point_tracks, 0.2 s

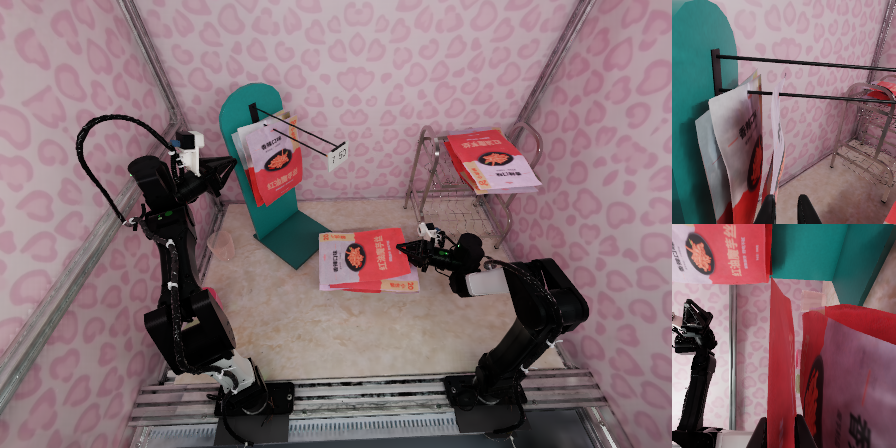R 195 75 844, -95 -22 21, 4 61 79, 13. L -263 -155 696, 64 -60 49, 77 42 -48, 14. Camera 870, 0 -66 -75
0: (441.5, 258.4, 0.818)
1: (401.3, 245.7, 0.831)
2: (399.7, 251.5, 0.857)
10: (187.5, 187.7, 0.637)
11: (234.6, 164.1, 0.688)
12: (226.6, 159.7, 0.704)

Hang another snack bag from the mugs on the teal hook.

0: (443.2, 256.5, 0.810)
1: (402.8, 243.3, 0.822)
2: (401.1, 248.1, 0.843)
10: (194.2, 194.3, 0.629)
11: (241.1, 169.4, 0.679)
12: (233.2, 165.8, 0.696)
